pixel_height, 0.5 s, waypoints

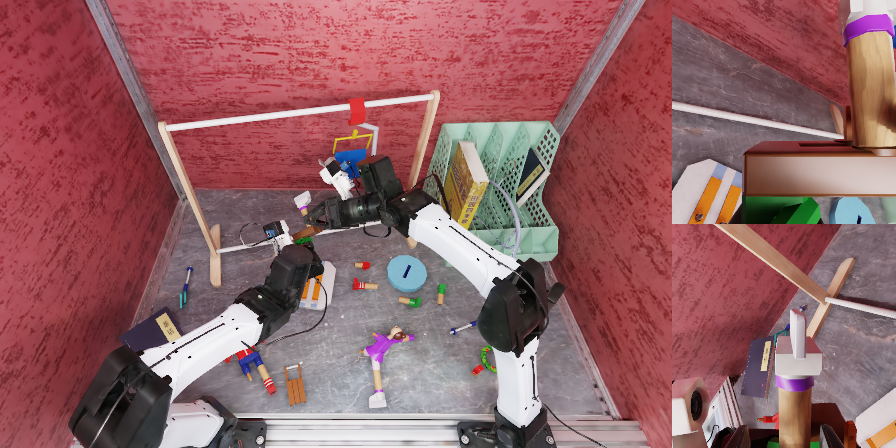R -40 613 514, -88 45 13, 44 70 57, 36. L -59 680 482, 15 38 91, 85 -52 7, 24. Camera 890, 1 77 63, 100 -2 0

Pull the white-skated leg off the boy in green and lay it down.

R312219272500501500499 L306248211500500500476
